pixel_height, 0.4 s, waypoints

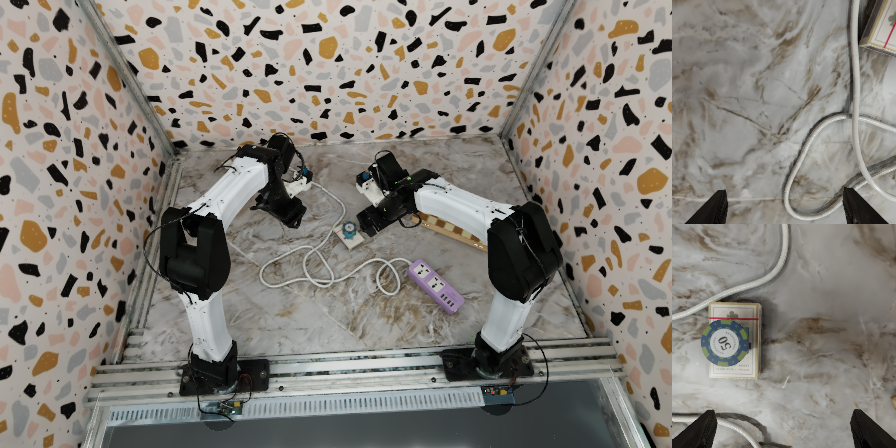R 93 780 520, -24 92 30, 80 2 59, 88. L -146 763 517, 8 99 9, 79 -1 -61, 72. Camera 879, -2 84 54, 100 2 0

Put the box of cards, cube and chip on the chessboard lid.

R358220093499502497499 L266216126504492498501
